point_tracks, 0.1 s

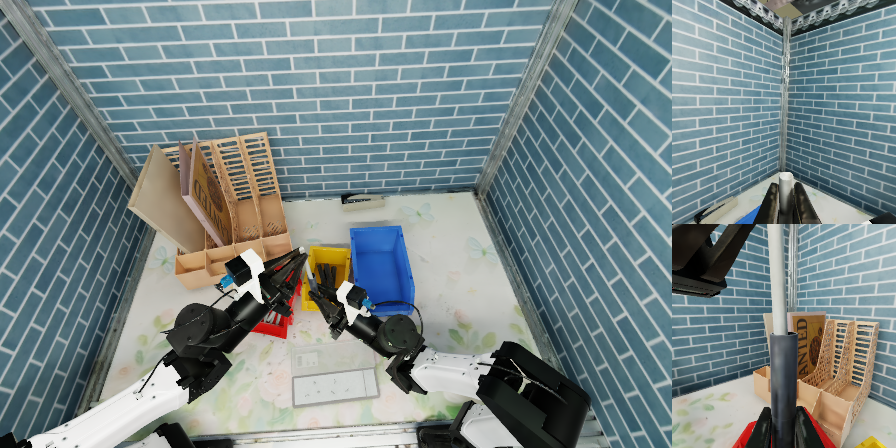R -40 140 695, -82 -55 15, 54 -67 51, 13. L -64 56 582, 68 -72 14, 67 55 -49, 8. Camera 888, -2 -62 -79
0: (364.9, 326.0, 0.677)
1: (312.0, 297.8, 0.687)
2: (321.1, 285.5, 0.704)
10: (249.6, 308.5, 0.566)
11: (304.2, 261.3, 0.575)
12: (294.3, 251.8, 0.589)

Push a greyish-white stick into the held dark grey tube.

0: (365.0, 326.0, 0.677)
1: (313.8, 295.4, 0.690)
2: (319.3, 288.0, 0.700)
10: (255.7, 313.7, 0.583)
11: (308.3, 267.5, 0.597)
12: (299.9, 259.5, 0.609)
